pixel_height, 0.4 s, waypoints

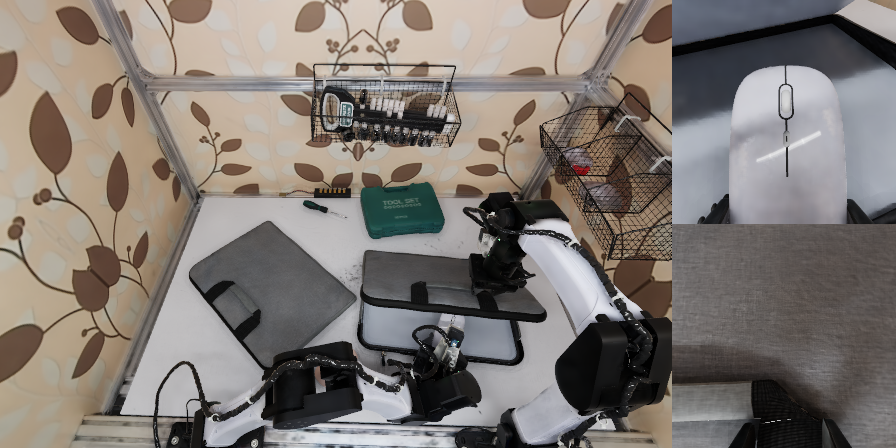R 315 677 372, 0 100 -2, 99 0 -15, 36. L 241 812 303, 41 40 82, 89 4 -46, 57. Camera 853, -2 76 64, 100 2 0

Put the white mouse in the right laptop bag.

R484290177500500500464 L450337024487503504495
